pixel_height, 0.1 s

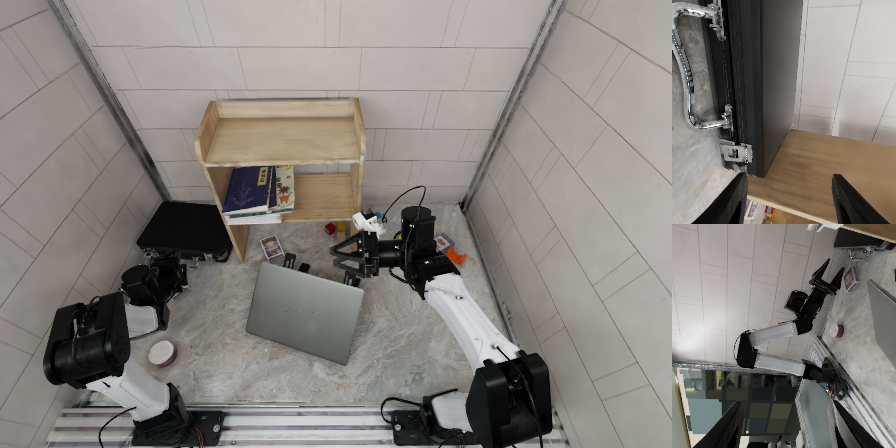R 6 578 399, -99 11 0, 11 98 17, 59. L -466 789 535, 0 28 96, -2 -96 28, 58. Camera 909, 0 76 65, 100 0 0

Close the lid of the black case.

R338257332500500500501 L173263147499503501502
